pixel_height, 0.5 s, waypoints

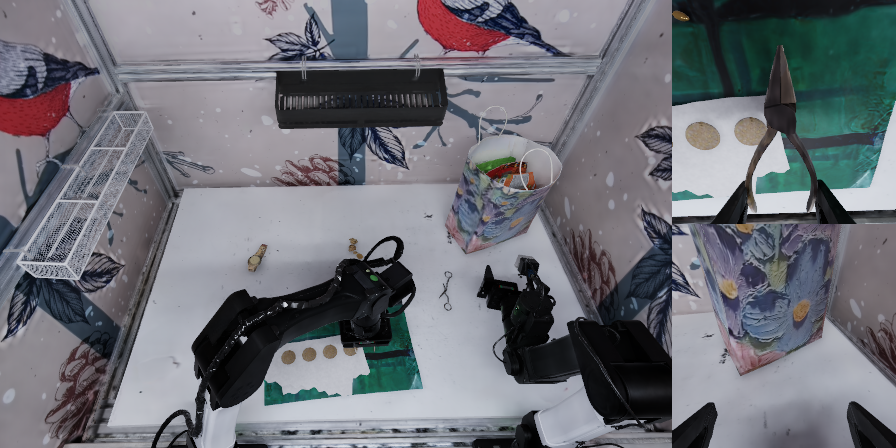R 399 779 489, 21 20 96, 98 0 -21, 93. L 54 814 340, 3 100 2, 100 -3 5, 46. Camera 886, -1 77 64, 100 1 0

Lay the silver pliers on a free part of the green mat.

L383335055496431503495
